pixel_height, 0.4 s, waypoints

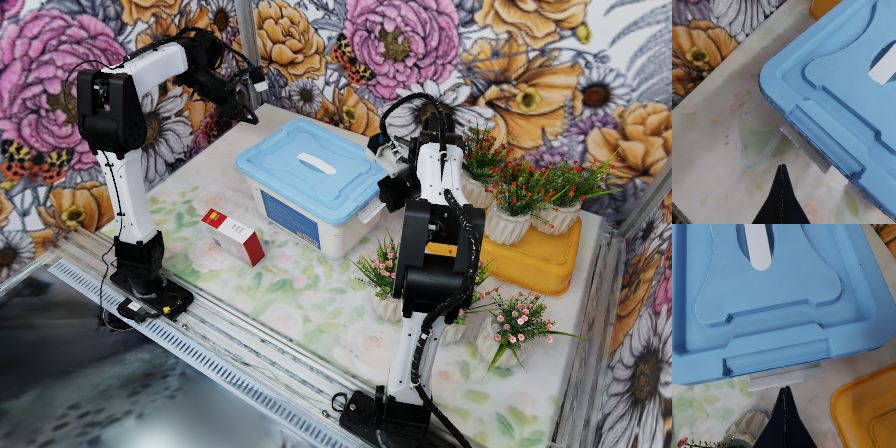R 100 625 667, -42 79 45, 76 4 65, 0. L -207 603 926, 65 76 9, 12 2 -99, 0. Camera 810, 0 73 69, 100 0 0

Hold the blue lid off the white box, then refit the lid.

R389187226502500498500 L249116222495503503500
